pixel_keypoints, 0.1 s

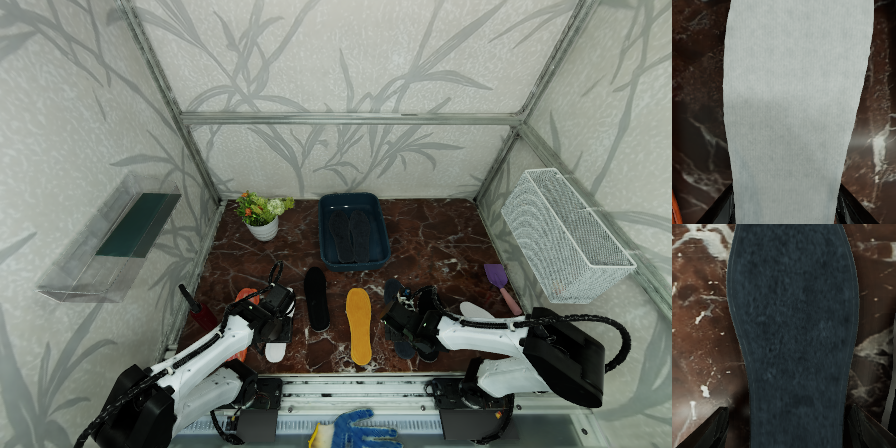R 204 316 858, -1 22 98, 100 -1 2, 77. L -172 322 815, 1 46 89, 100 -1 -1, 58. Camera 878, 0 -64 -77

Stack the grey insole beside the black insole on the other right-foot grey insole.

R575660508551652507578651507 L433654500453661500432661500
